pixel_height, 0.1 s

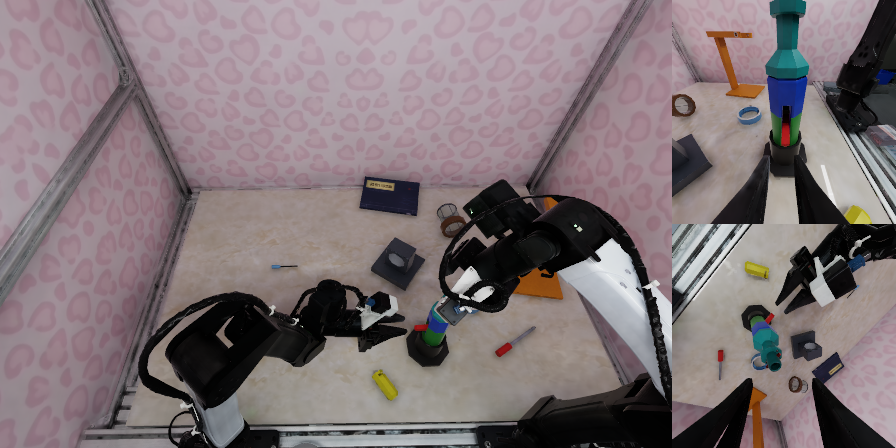R 221 582 327, -26 95 19, -68 -32 66, 62. L 134 748 324, 98 21 4, 5 -1 -100, 27. Camera 871, 0 78 63, 100 0 0

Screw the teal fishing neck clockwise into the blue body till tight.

R452296252486500490501 L410326118500503501499
